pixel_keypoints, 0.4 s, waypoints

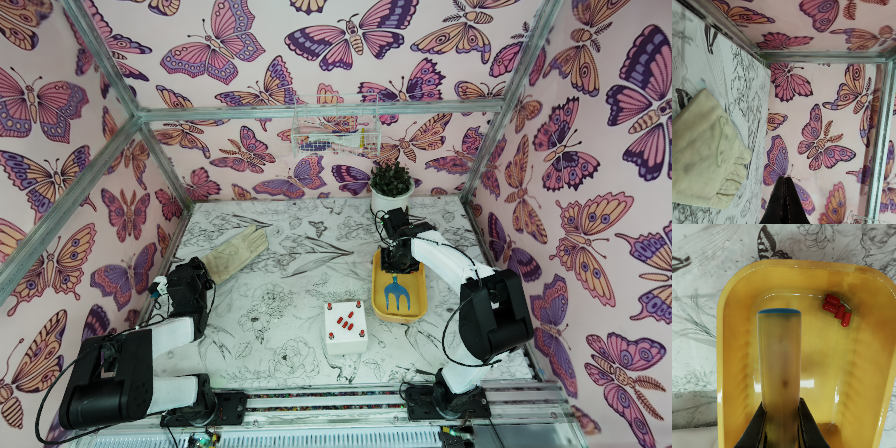R 176 134 886, 1 43 90, 100 3 -3, 21. L -419 107 869, -37 -53 76, -11 -79 -60, 0. Camera 874, -2 -65 -76

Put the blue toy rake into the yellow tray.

R570544505559560508570561506 L360596501358550501361557501
